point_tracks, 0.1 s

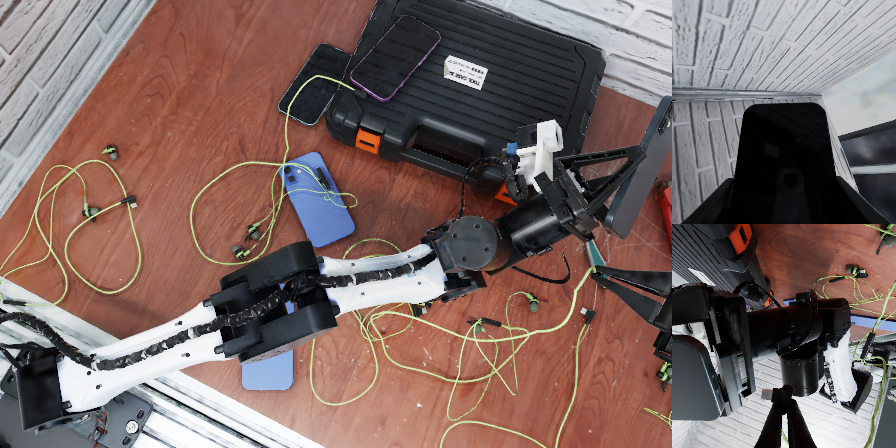R 280 55 537, -66 -35 66, -41 91 7, 7. L 322 -59 559, 74 -51 -44, -61 -23 -76, 72. Camera 758, 1 -30 -95
0: (745.4, 334.6, 0.458)
1: (613.5, 265.7, 0.536)
2: (601.9, 289.1, 0.538)
10: (534.5, 225.9, 0.613)
11: (627.8, 155.3, 0.524)
12: (643.0, 181.8, 0.594)

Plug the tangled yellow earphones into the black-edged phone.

0: (743.6, 333.0, 0.461)
1: (610.7, 268.5, 0.539)
2: (602.2, 286.0, 0.541)
10: (534.3, 227.5, 0.618)
11: (631.6, 165.1, 0.548)
12: (638.3, 179.7, 0.587)
